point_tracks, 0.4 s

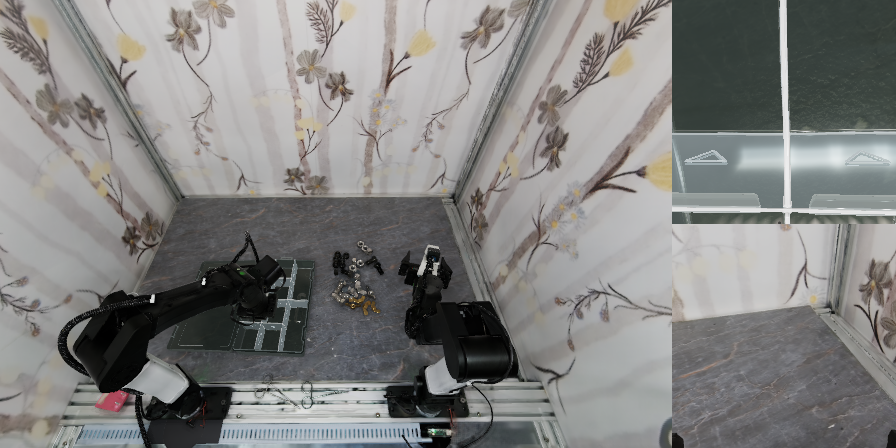R 273 106 897, 26 -65 72, 97 20 -17, 93. L -210 266 867, 4 56 83, 100 3 -7, 2. Camera 887, 0 -64 -77
0: (423.5, 290.5, 0.811)
1: (406.7, 254.6, 0.906)
2: (444.4, 262.8, 0.887)
10: (253.6, 300.1, 0.768)
11: (268.6, 314.3, 0.866)
12: (261.2, 313.8, 0.868)

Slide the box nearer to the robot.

0: (423.5, 290.5, 0.811)
1: (406.7, 254.6, 0.906)
2: (444.4, 262.7, 0.887)
10: (255.7, 303.7, 0.762)
11: (268.8, 314.1, 0.866)
12: (262.0, 314.1, 0.866)
